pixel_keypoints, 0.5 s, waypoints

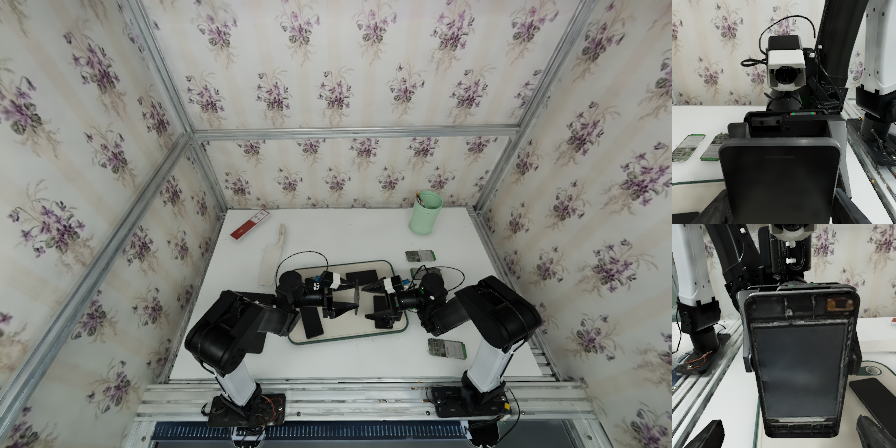R 92 230 801, -100 6 -2, -6 -73 68, 78. L 51 204 782, 100 -3 1, 3 74 -67, 57. Camera 899, -1 -67 -75

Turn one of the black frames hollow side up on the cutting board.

R565612503526640502522590506 L476608500519623504517590496
